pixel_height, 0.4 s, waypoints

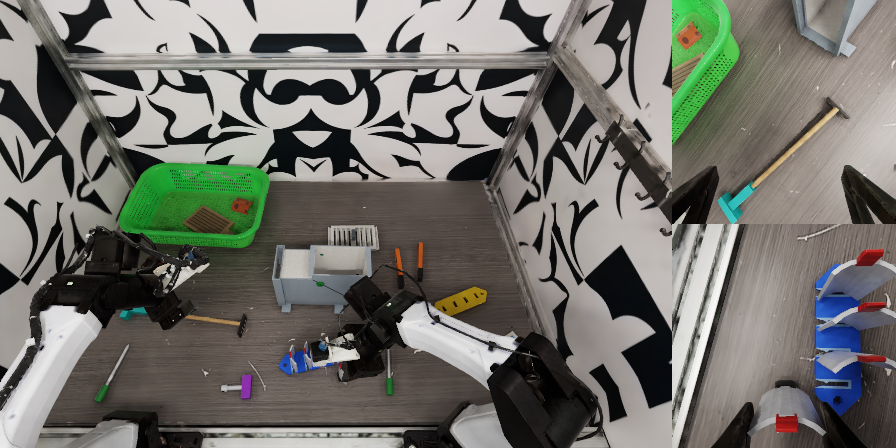R 25 819 255, -46 87 -16, -25 5 97, 44. L -306 702 374, 28 83 48, 59 24 -77, 88. Camera 884, 1 79 62, 100 -1 0

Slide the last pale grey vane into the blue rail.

R342364059506503502456 L167291179482467491499
